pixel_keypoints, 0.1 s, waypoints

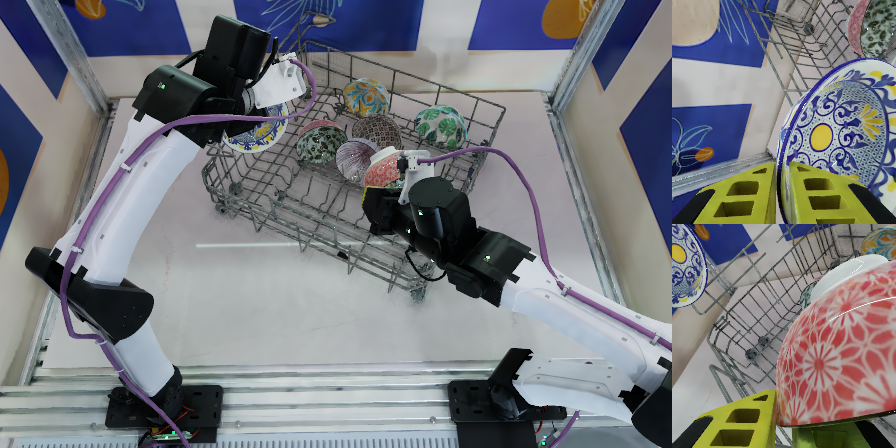R 60 -52 803, -51 -47 72, 83 -6 55, 6. L -146 -208 769, -4 -35 94, 34 88 35, 4. Camera 938, -1 -52 -86

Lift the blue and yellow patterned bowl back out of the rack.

R589497492533438477541440478 L370331465406326467402306470
